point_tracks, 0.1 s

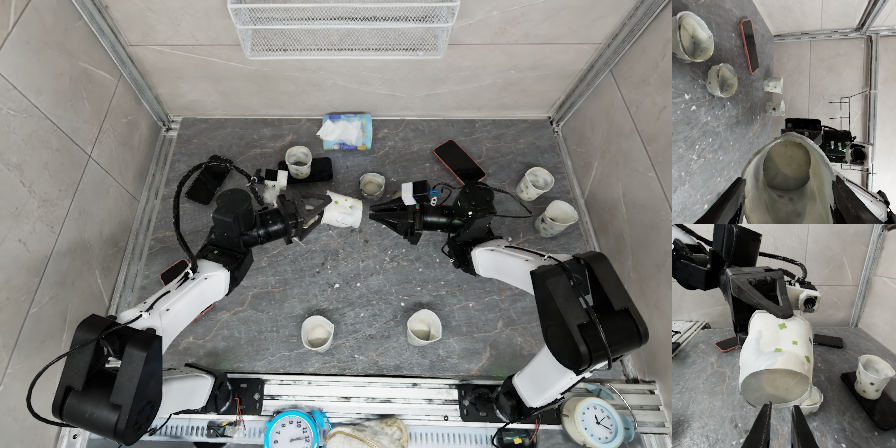R 82 -23 725, -99 -9 7, 11 -90 42, 11. L -27 -32 721, 89 -30 33, 17 -44 -88, 57. Camera 842, -2 -42 -91
0: (436.0, 217.8, 0.716)
1: (375.9, 219.6, 0.718)
2: (376.9, 206.0, 0.731)
10: (266.0, 226.6, 0.682)
11: (325.4, 198.9, 0.688)
12: (320.1, 217.1, 0.755)

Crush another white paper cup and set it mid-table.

0: (436.7, 220.4, 0.716)
1: (376.6, 223.0, 0.716)
2: (377.3, 209.6, 0.729)
10: (265.7, 224.8, 0.679)
11: (325.4, 197.7, 0.683)
12: (320.7, 214.2, 0.748)
